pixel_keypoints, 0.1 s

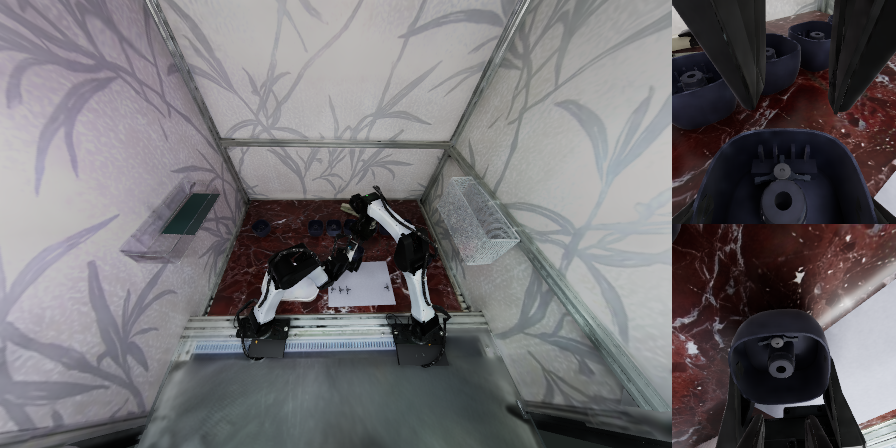R 108 84 889, -11 71 70, 75 52 -41, 22. L 88 145 935, 54 -38 75, 81 47 -35, 84. Camera 867, 2 -63 -78

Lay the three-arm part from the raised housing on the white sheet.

R528500500520524497525529503 L503559469525550465511533466
